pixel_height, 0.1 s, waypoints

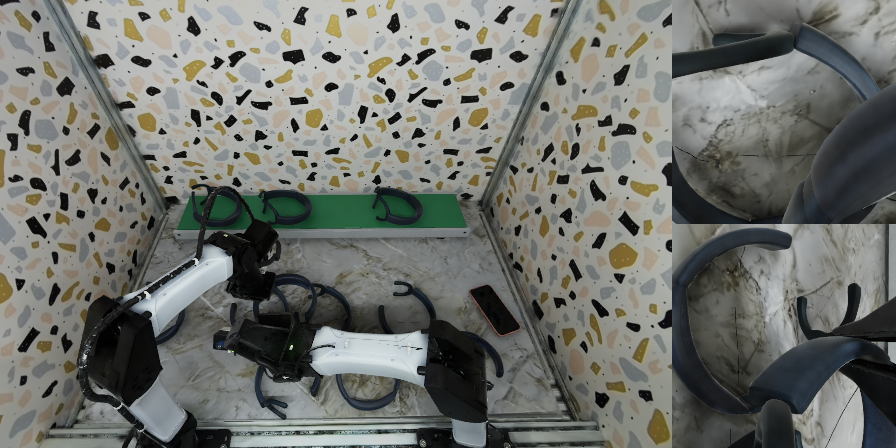R -154 726 354, -32 66 67, 6 -70 71, 7. L -195 755 447, 1 99 17, 99 2 -17, 12. Camera 876, 0 74 68, 100 0 0

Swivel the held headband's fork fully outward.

R263330151505492491539 L262297122499498495488
